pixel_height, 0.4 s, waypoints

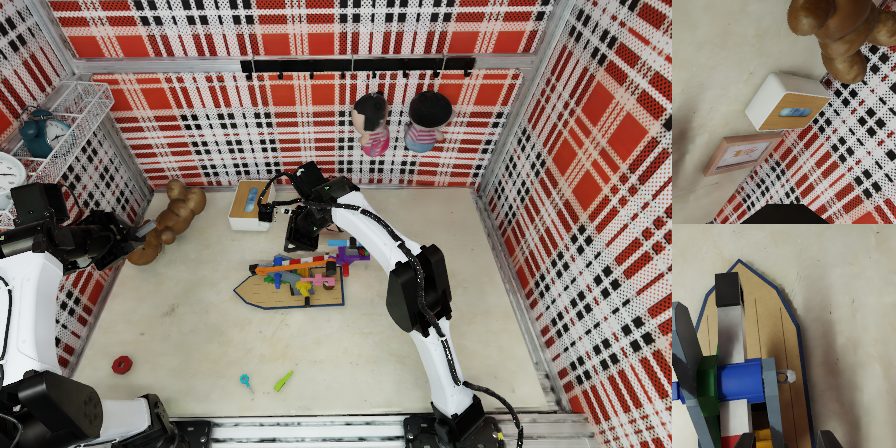R -118 701 522, -56 83 7, 6 -5 100, 28. L -437 596 463, 16 74 66, -52 -51 69, 40. Camera 879, 0 77 64, 100 1 0

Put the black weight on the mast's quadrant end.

R289243179500500500501 L147255261482521511460
